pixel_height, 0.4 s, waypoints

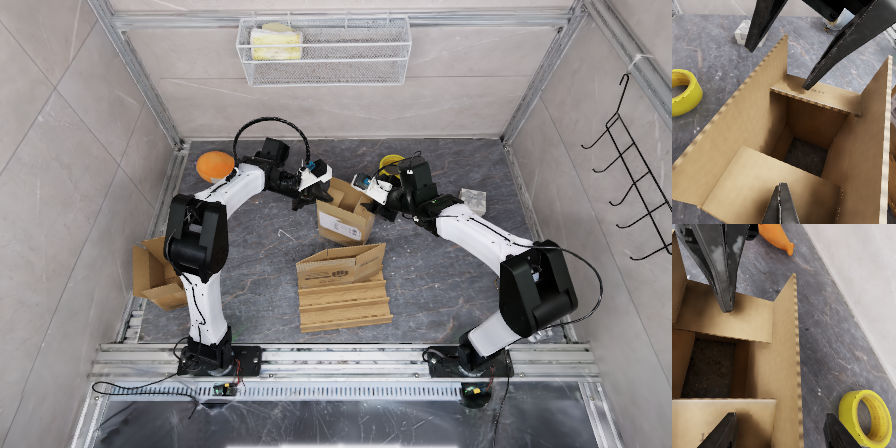R 82 750 534, -58 59 56, 39 -39 83, 55. L -28 772 539, 88 48 -4, -3 -4 -100, 0. Camera 922, -1 86 51, 100 1 0

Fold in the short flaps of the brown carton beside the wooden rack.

R368197159497501500501 L328200142503499504500
